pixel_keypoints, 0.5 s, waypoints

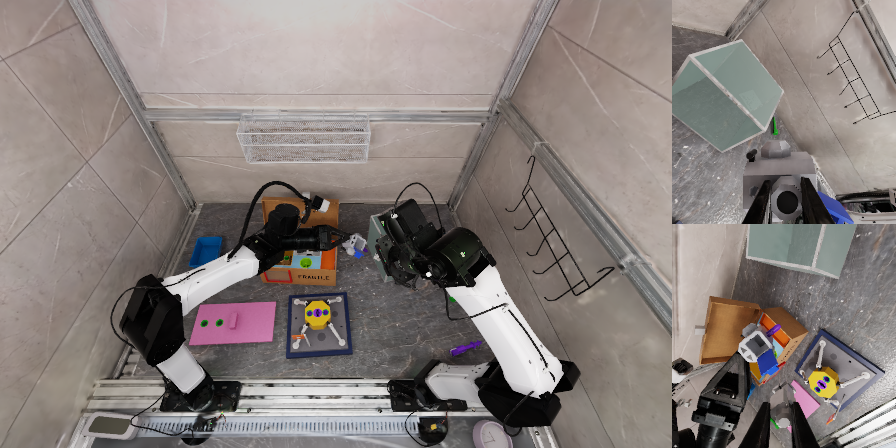R 117 72 647, -17 8 98, 41 91 0, 15. L 19 38 776, 92 -3 39, 39 -11 -91, 20. Camera 905, 1 -65 -76

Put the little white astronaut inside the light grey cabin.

R569515544547506536551522537 L466523500509519512505521489
